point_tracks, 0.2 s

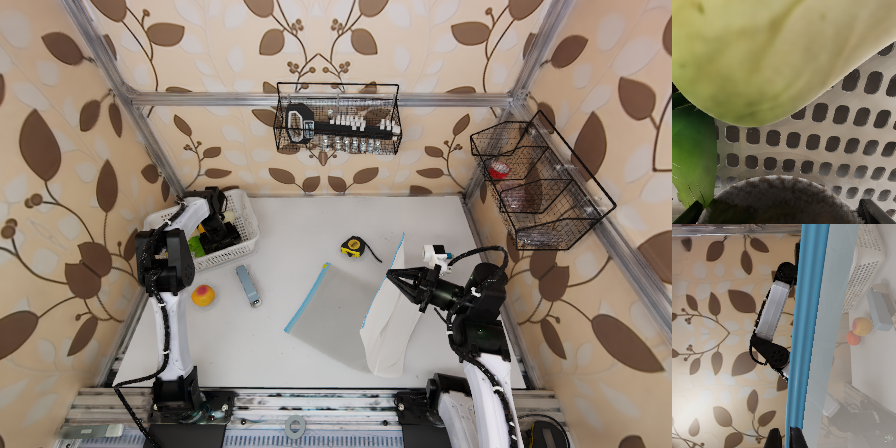R 123 110 650, -89 -32 32, 3 67 74, 4. L -376 87 1026, 1 63 78, 85 -42 32, 73. Camera 882, -1 -63 -78
0: (448.8, 296.5, 0.612)
1: (393.4, 271.7, 0.641)
2: (392.1, 277.7, 0.659)
10: (214.6, 227.8, 0.932)
11: (239.0, 243.5, 1.041)
12: (212.8, 255.6, 1.011)

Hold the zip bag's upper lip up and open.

0: (449.7, 295.9, 0.607)
1: (393.8, 271.1, 0.636)
2: (392.7, 276.1, 0.652)
10: (214.6, 227.8, 0.932)
11: (238.4, 243.7, 1.040)
12: (213.4, 255.3, 1.011)
